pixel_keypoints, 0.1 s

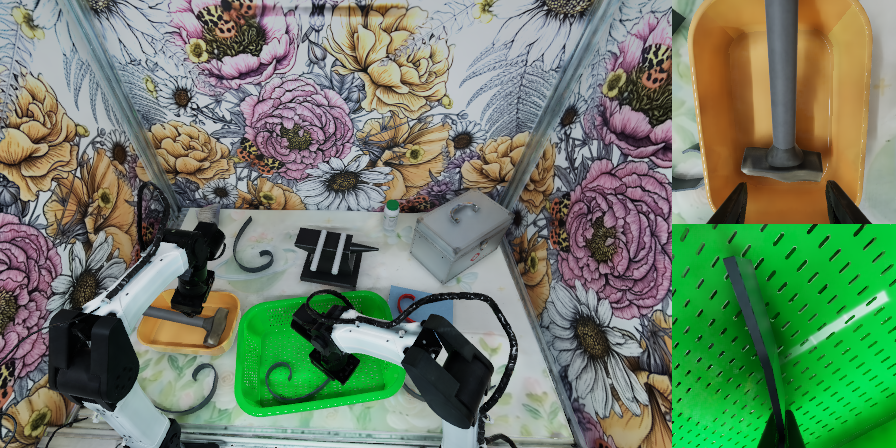R -4 364 831, 0 69 73, 79 45 -43, 4. L -350 198 839, -28 64 72, 9 -73 68, 52. Camera 877, -1 -68 -73

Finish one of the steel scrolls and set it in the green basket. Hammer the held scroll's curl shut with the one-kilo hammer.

R497691499491712504505730494 L359582500365599503353641497
